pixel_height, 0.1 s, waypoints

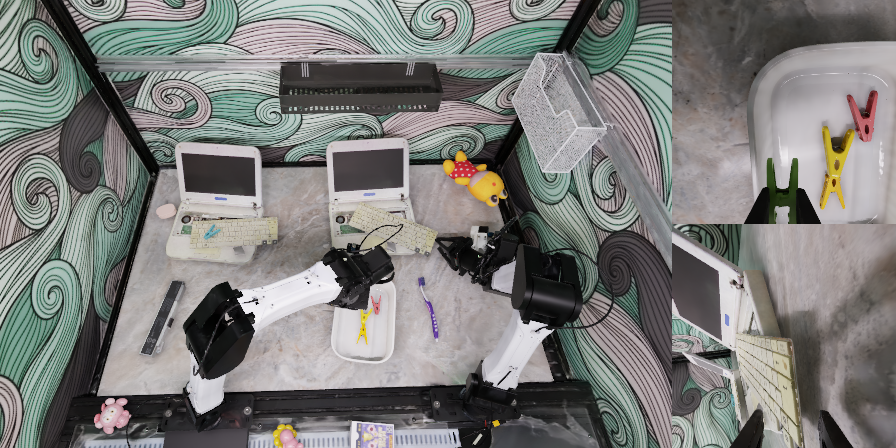R 313 952 533, -61 42 67, 35 90 -25, 34. L 36 884 347, 2 97 24, 99 2 -16, 16. Camera 987, 1 84 53, 100 -1 0

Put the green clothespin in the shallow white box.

R440247031501499503500 L355308088497500499484
